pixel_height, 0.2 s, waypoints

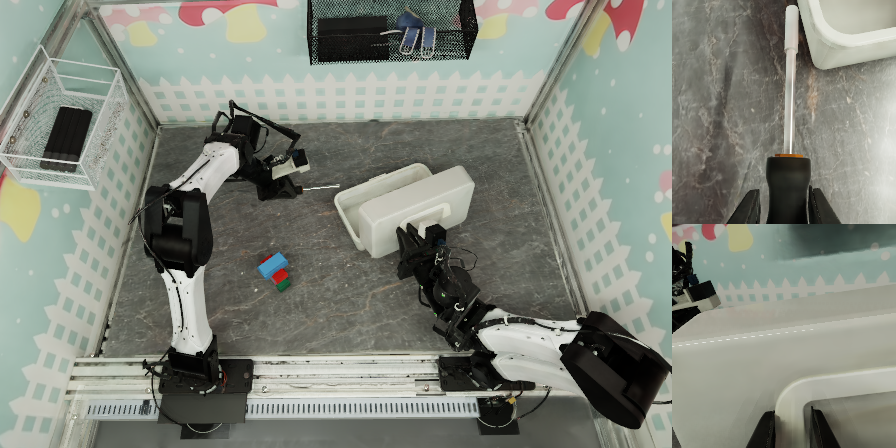R 133 771 428, -38 2 93, 92 13 37, 19. L -133 856 598, 57 81 11, 22 -2 -98, 26. Camera 948, -2 86 50, 100 2 0

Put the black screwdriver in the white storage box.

R406231179501500501481 L303186118507491498474
